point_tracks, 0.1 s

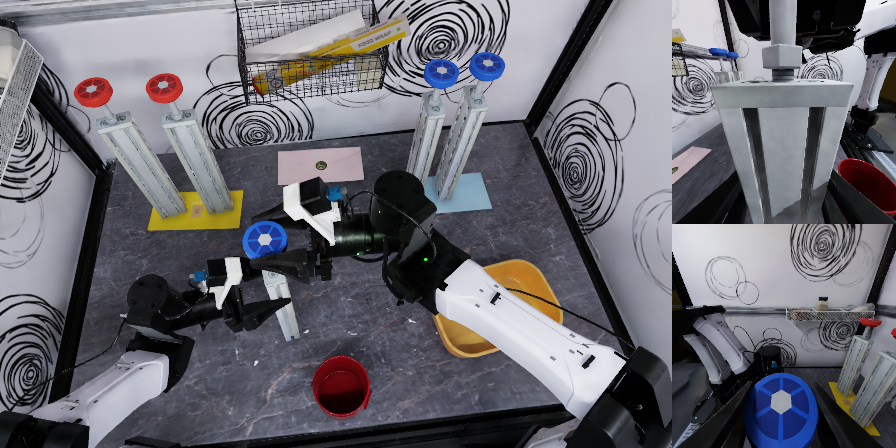R -98 24 544, -100 8 -5, -9 -86 50, 57. L -93 97 674, 96 -25 9, 27 84 -48, 61. Camera 865, -1 -50 -87
0: (352.4, 234.6, 0.550)
1: (261.4, 269.1, 0.525)
2: (261.2, 216.8, 0.563)
10: (205.5, 303.8, 0.663)
11: (284.0, 306.8, 0.655)
12: (274.0, 261.8, 0.693)

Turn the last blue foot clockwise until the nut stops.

0: (354.5, 250.2, 0.541)
1: (259.3, 253.5, 0.539)
2: (271.8, 215.7, 0.567)
10: (206.6, 304.2, 0.666)
11: (283.5, 300.9, 0.664)
12: (276.1, 268.1, 0.692)
